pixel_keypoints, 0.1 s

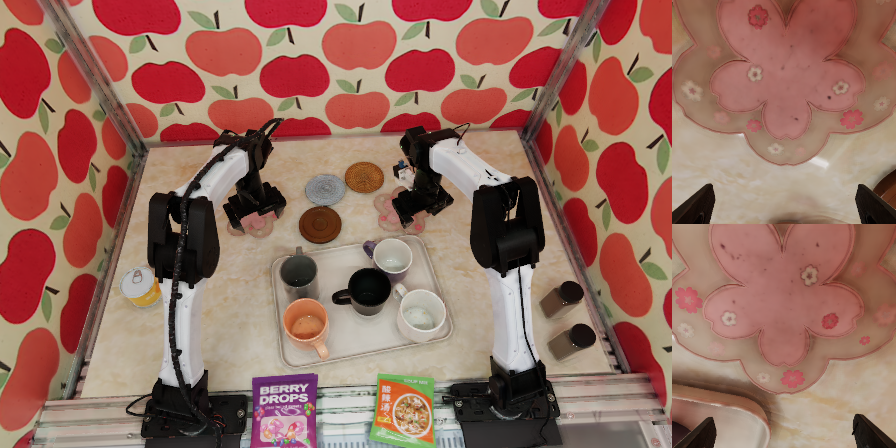R 203 -15 1006, 3 57 82, 90 -37 23, 83. L -187 -7 1009, 2 57 82, 87 -41 26, 87. Camera 890, -2 -54 -84

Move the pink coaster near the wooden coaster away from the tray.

R587449520564505519597483517 L417455519444489516407512519
